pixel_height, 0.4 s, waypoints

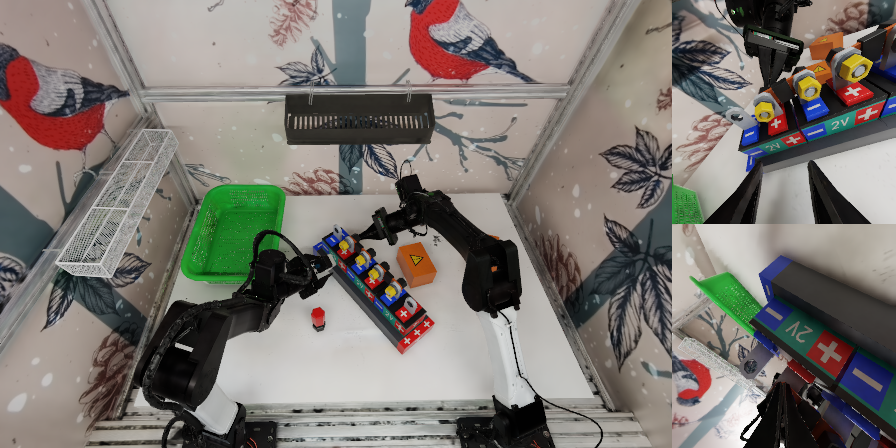R 71 756 583, -85 52 -4, 42 64 -65, 0. L -31 762 486, 71 34 62, 46 44 -77, 43. Camera 887, 0 77 64, 100 0 0

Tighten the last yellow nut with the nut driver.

R359238136498497503500 L331255141539512486499
